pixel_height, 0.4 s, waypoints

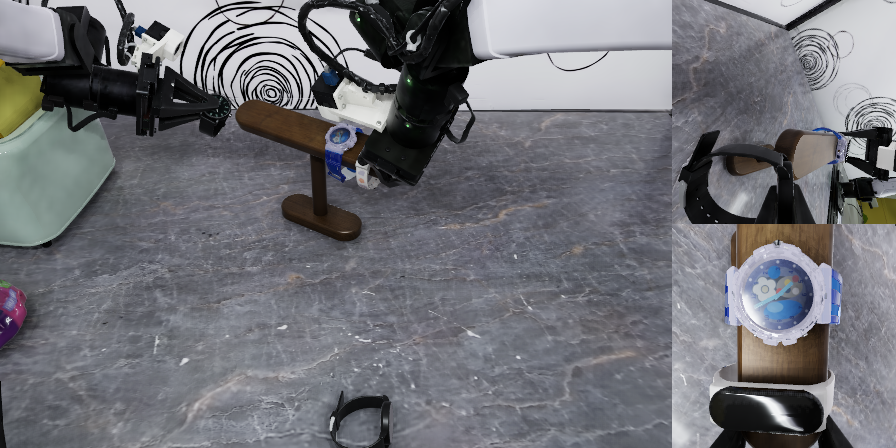R 64 395 569, -11 88 47, 51 -36 79, 45. L -182 382 695, 95 28 15, 32 -85 -41, 9. Camera 541, -1 65 76, 100 2 0

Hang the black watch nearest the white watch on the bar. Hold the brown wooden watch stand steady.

R398164146500500500494 L206098170503501497494
